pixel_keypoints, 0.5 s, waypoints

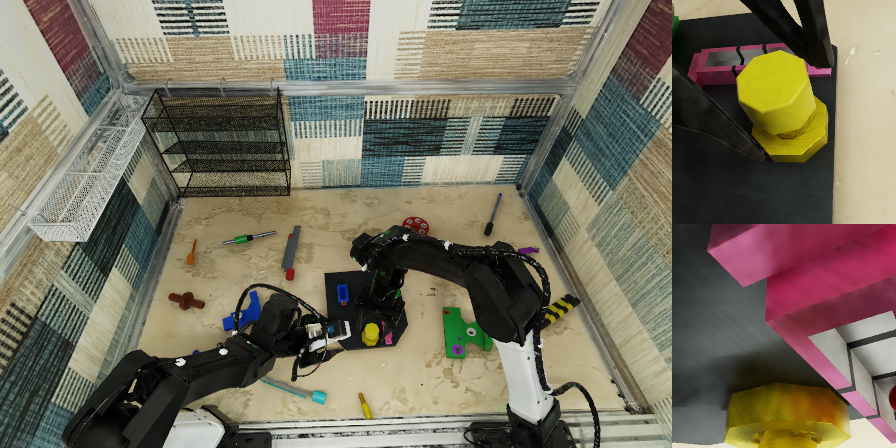R 84 248 867, -20 89 40, 90 33 -27, 53. L 0 259 839, 78 13 61, 18 89 -42, 51. Camera 872, -1 -65 -76

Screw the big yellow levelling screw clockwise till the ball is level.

R609550403563582440595602473 L473639478518665482505631498
